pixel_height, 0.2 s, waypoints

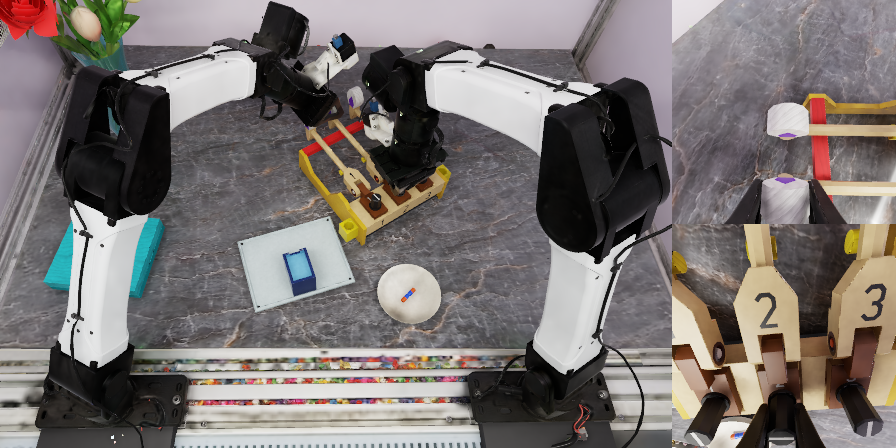R 118 626 446, 0 100 0, 88 0 48, 16. L 1 615 615, 56 74 37, 55 0 -83, 29. Camera 709, 1 86 51, 100 -1 0

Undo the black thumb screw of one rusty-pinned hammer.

R400186085499429500494 L330106095500499501493
